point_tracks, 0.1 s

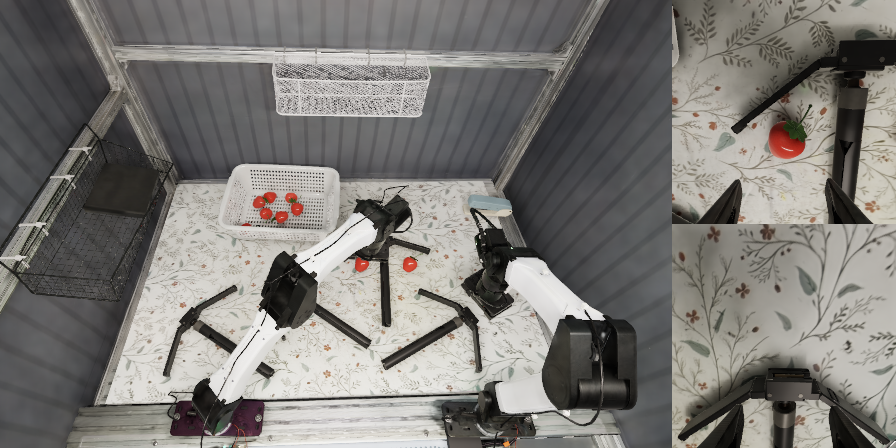R 372 204 893, 13 54 83, 48 70 -53, 58. L 80 87 971, -7 37 92, 100 9 4, 58. Camera 912, 2 -60 -80
0: (492.0, 284.7, 0.793)
1: (470.2, 291.1, 0.913)
2: (491.5, 315.8, 0.872)
10: (371.6, 240.9, 0.860)
11: (378.2, 256.1, 0.973)
12: (350.7, 253.9, 0.969)

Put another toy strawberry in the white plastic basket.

0: (492.0, 284.7, 0.793)
1: (470.2, 291.0, 0.913)
2: (491.5, 315.8, 0.872)
10: (371.7, 240.7, 0.861)
11: (378.3, 255.6, 0.974)
12: (350.7, 253.3, 0.971)
